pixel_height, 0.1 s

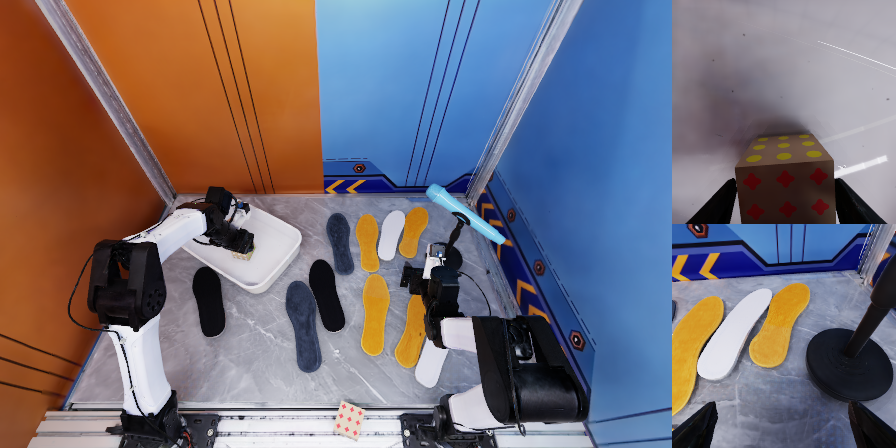R 249 708 442, 8 41 91, 100 1 -9, 92. L -307 736 542, 11 94 31, 95 -1 -30, 73. Camera 788, 0 76 65, 100 1 0

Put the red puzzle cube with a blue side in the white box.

R424267081 L237237100500500500501
